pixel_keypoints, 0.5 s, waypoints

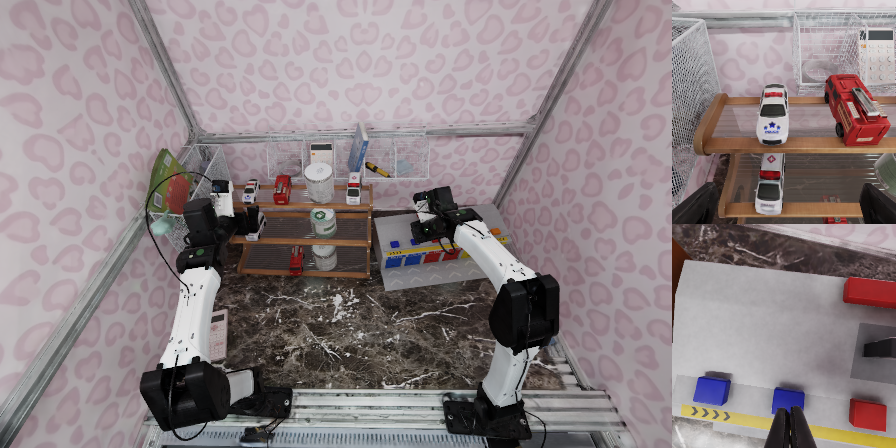R 270 27 914, -12 14 98, 97 -22 15, 0. L -271 -43 788, 9 -49 87, 100 2 -9, 89. Camera 898, -5 -67 -74

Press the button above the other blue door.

R594515539576524534582522533 L384491535422460528384459528
